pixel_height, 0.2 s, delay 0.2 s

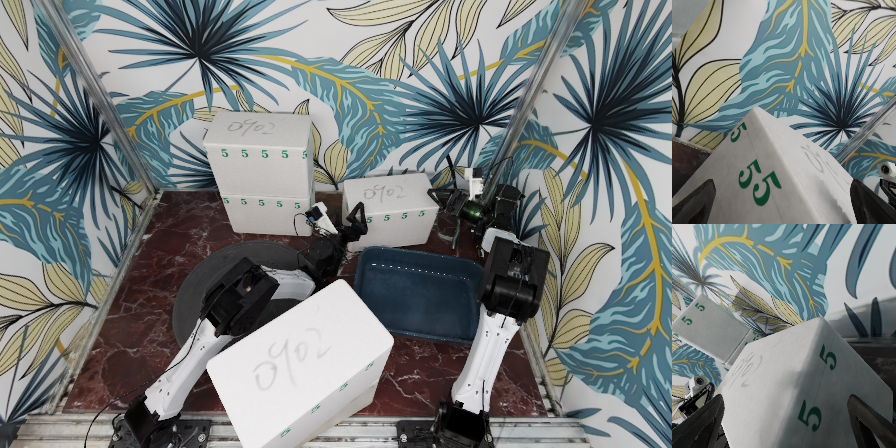R 295 702 681, -76 9 64, 49 72 49, 94. L 46 718 638, 31 -22 93, 63 -68 -37, 94. Camera 877, 1 78 63, 100 -2 0

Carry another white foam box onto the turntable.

R434195174500500500500 L351208169505502498500
